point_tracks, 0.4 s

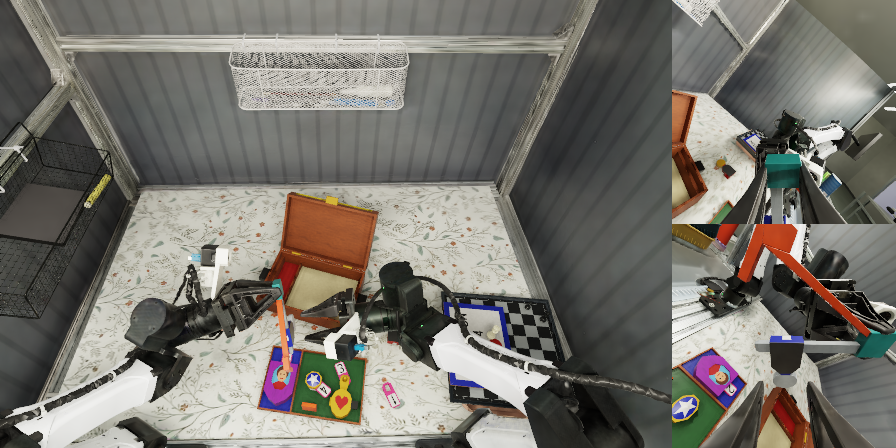R -48 188 716, -98 16 10, -17 -97 -17, 46. L -107 115 667, 93 -36 1, 6 15 -99, 31. Camera 882, 0 -63 -77
0: (374.6, 317.0, 0.704)
1: (313.3, 342.4, 0.722)
2: (306.6, 309.1, 0.711)
10: (208.5, 316.4, 0.667)
11: (272.4, 295.8, 0.642)
12: (275.2, 286.2, 0.693)

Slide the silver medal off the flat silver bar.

0: (374.5, 316.6, 0.704)
1: (313.0, 341.6, 0.722)
2: (306.5, 308.3, 0.710)
10: (208.5, 316.5, 0.666)
11: (273.2, 292.7, 0.657)
12: (274.2, 289.0, 0.677)
